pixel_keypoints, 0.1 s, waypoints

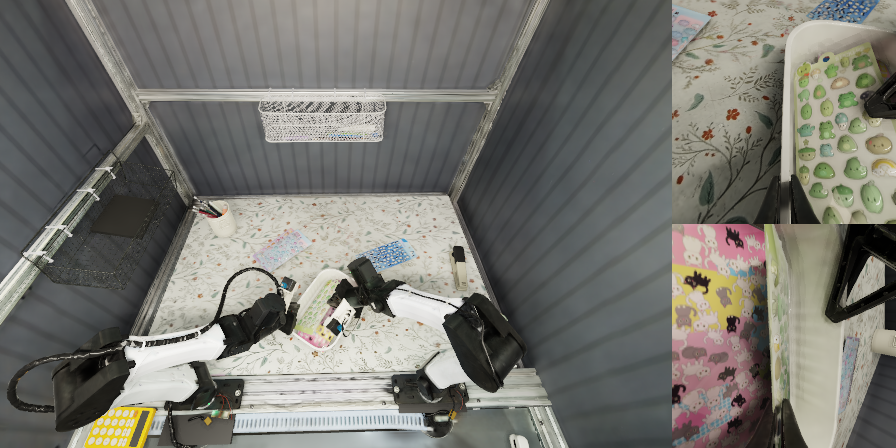R -15 241 847, -70 32 64, -61 -74 -29, 6. L -124 253 842, 44 -7 90, 86 32 -40, 6. Camera 876, 0 -64 -77

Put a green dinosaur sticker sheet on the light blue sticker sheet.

R525606496498618495494613499 L434645500462625502458621498
